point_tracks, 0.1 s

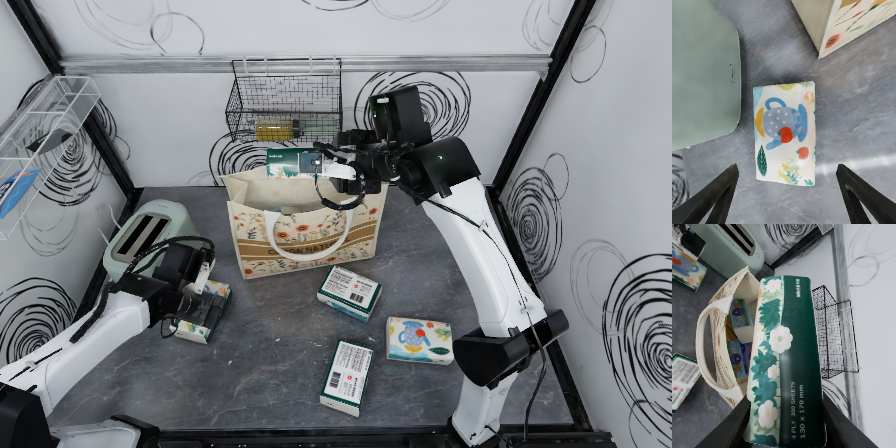R -3 -109 683, -59 -12 80, -1 -99 -15, 47. L -310 177 848, -9 24 97, 95 32 1, 93. Camera 879, 1 -64 -77
0: (380.4, 161.7, 0.587)
1: (334.4, 181.7, 0.688)
2: (334.2, 143.3, 0.678)
10: (178.9, 301.8, 0.732)
11: (219.8, 312.5, 0.849)
12: (170.9, 295.9, 0.847)

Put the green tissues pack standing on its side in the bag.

0: (372.2, 154.7, 0.600)
1: (331.2, 170.7, 0.704)
2: (329.3, 136.5, 0.690)
10: (179.0, 301.8, 0.732)
11: (219.9, 312.6, 0.849)
12: (170.8, 295.9, 0.848)
